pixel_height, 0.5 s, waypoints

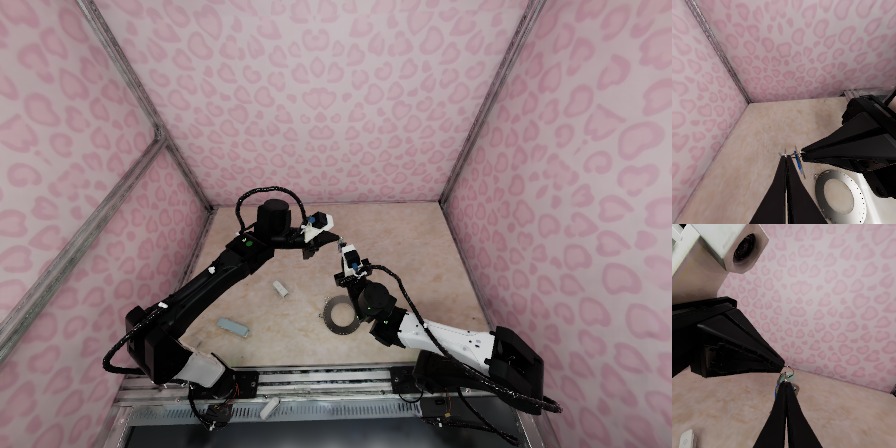R 14 575 382, -31 -14 94, 95 -10 30, 2. L -12 559 407, 92 32 23, 17 20 -96, 1. Camera 888, -1 77 63, 100 1 0

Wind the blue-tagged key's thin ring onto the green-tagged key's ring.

R343247319501500502498 L334238329500500500499
